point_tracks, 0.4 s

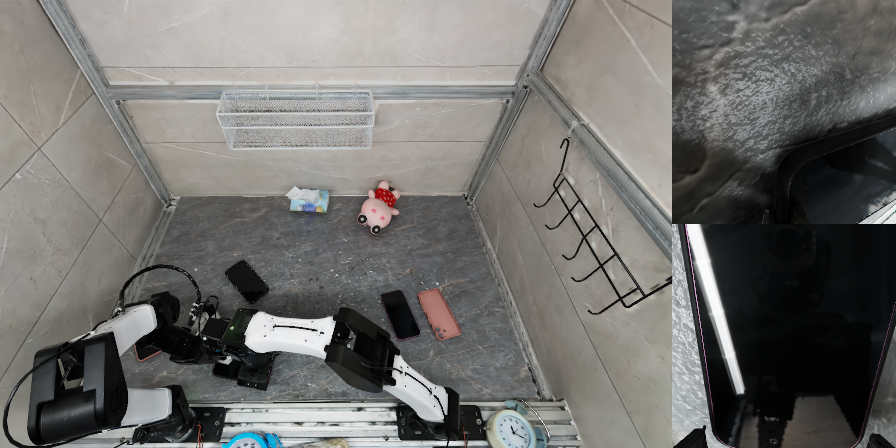R -182 366 812, 1 64 77, 16 -76 63, 74. L -322 354 838, 50 61 62, 85 -23 -47, 13. Camera 888, 0 -64 -77
0: (255.2, 351.8, 0.720)
1: (259.0, 387.4, 0.782)
2: (270.0, 349.1, 0.841)
10: (176.7, 341.2, 0.764)
11: (217.9, 358.4, 0.830)
12: (209.4, 358.8, 0.845)

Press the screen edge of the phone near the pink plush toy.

0: (256.0, 352.5, 0.724)
1: (260.1, 387.9, 0.786)
2: (270.8, 350.0, 0.845)
10: (178.4, 344.1, 0.773)
11: (216.7, 361.9, 0.842)
12: (207.8, 361.6, 0.857)
